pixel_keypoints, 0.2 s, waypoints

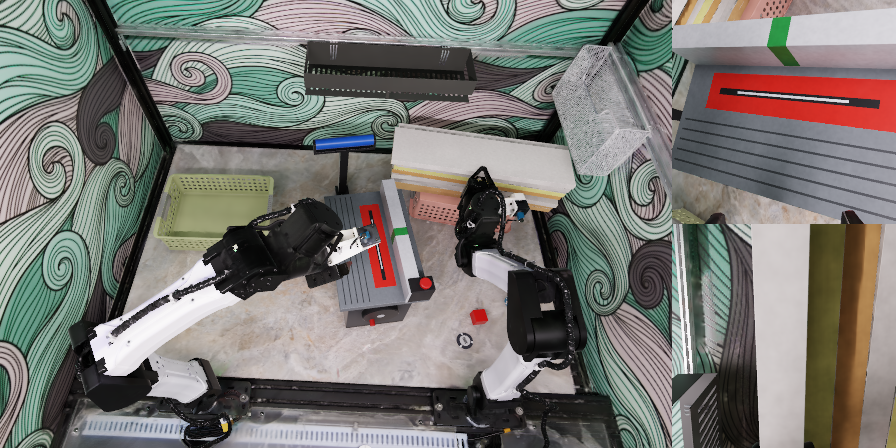R 352 -123 979, 32 -79 51, -3 53 84, 15. L 9 47 744, 49 -4 87, 31 94 -13, 50. Camera 1000, 2 -51 -86

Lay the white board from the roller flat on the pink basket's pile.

R640481504655410485645436514 L468550500510565501499514500
